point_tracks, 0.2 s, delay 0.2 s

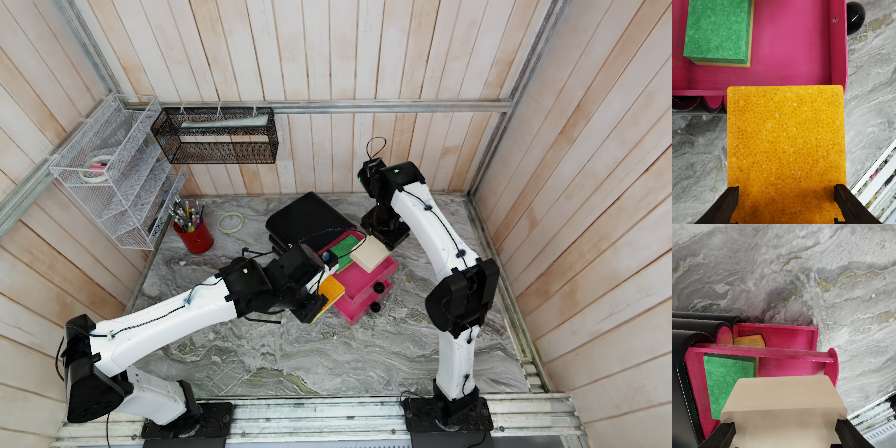R 119 45 810, 2 54 84, 70 59 -40, 58. L -49 173 729, 37 28 89, 69 55 -46, 56. Camera 880, -1 -64 -77
0: (387.5, 215.4, 0.709)
1: (370.9, 232.3, 0.826)
2: (393.8, 250.7, 0.795)
10: (289.0, 293.8, 0.623)
11: (325.9, 309.2, 0.712)
12: (304.4, 287.7, 0.747)

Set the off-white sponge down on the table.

0: (404.2, 204.7, 0.744)
1: (387.3, 223.5, 0.859)
2: (408.8, 239.3, 0.829)
10: (309.3, 275.9, 0.640)
11: (342.8, 292.7, 0.729)
12: (322.3, 273.1, 0.763)
